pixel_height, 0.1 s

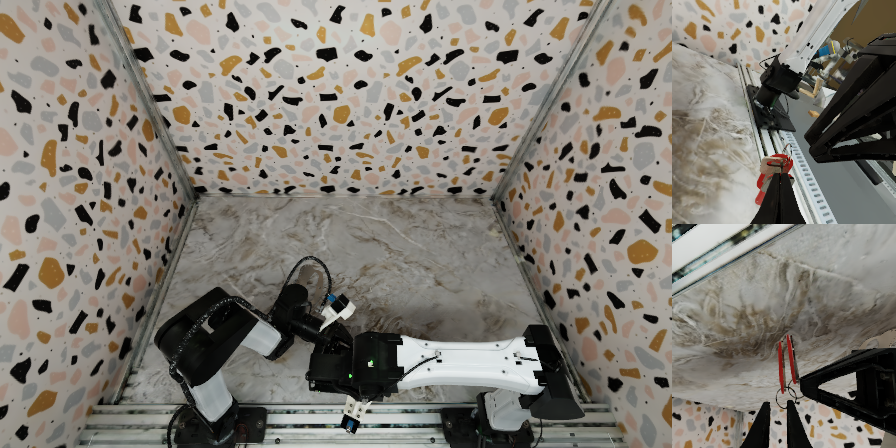R 83 714 215, 10 91 40, -92 -7 40, 13. L 60 742 249, 91 5 -42, -34 -53 -78, 2. Camera 875, 1 76 64, 100 -2 0

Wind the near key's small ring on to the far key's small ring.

R371361156525501491499 L359353126475492510498
